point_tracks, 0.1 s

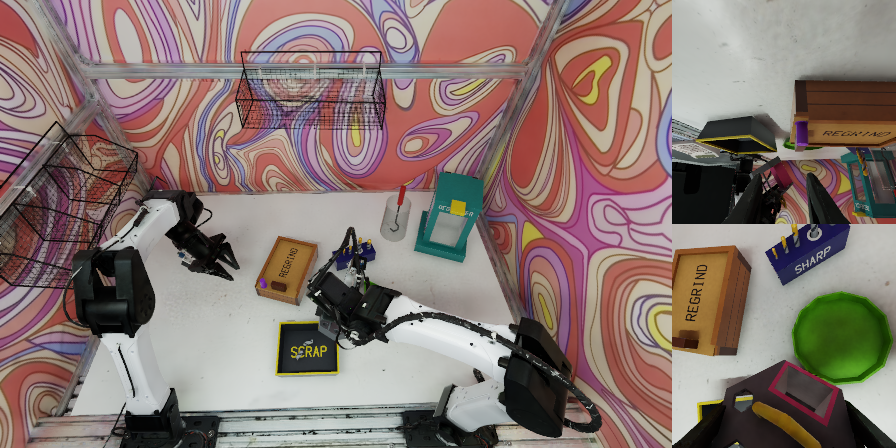R 16 187 797, -11 7 99, 96 26 9, 79. L -268 121 863, 56 65 51, 28 -73 62, 29. Camera 874, 0 -64 -77
0: (350.8, 312.9, 0.678)
1: (322.6, 298.1, 0.792)
2: (362.9, 307.9, 0.802)
10: (195.2, 242.4, 0.801)
11: (236.0, 263.6, 0.878)
12: (227.0, 279.4, 0.848)

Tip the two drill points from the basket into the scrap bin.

0: (357.5, 313.2, 0.702)
1: (342.9, 288.0, 0.818)
2: (366.6, 291.6, 0.820)
10: (195.2, 242.4, 0.801)
11: (236.0, 263.6, 0.878)
12: (226.9, 279.6, 0.847)
